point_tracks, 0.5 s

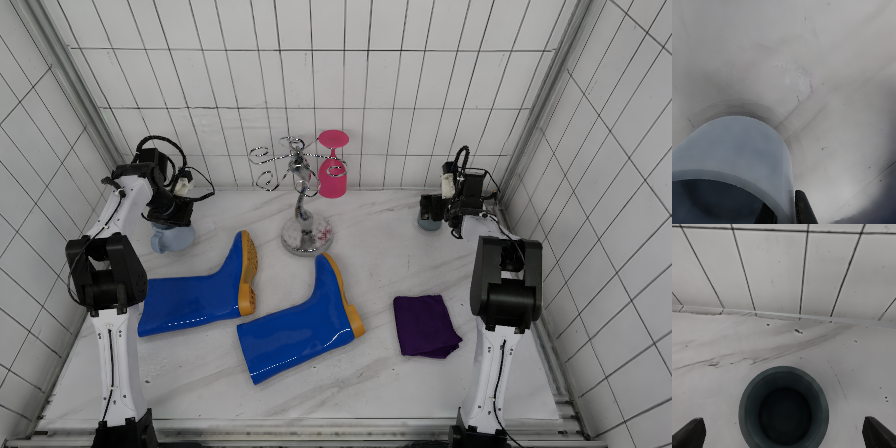R 284 -62 1066, -9 -24 97, 99 -8 8, 92. L -404 -4 1041, 9 39 91, 98 12 -15, 9. Camera 886, 0 -65 -76
0: (457.0, 210.5, 0.950)
1: (419.7, 203.0, 1.062)
2: (459.5, 199.9, 1.070)
10: (162.7, 202.8, 0.931)
11: (190.1, 223.3, 1.038)
12: (180.0, 222.0, 1.043)

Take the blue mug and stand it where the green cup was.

0: (456.3, 210.9, 0.948)
1: (418.8, 203.3, 1.059)
2: (459.0, 200.1, 1.068)
10: (161.6, 200.3, 0.922)
11: (187.7, 220.4, 1.031)
12: (180.8, 219.5, 1.033)
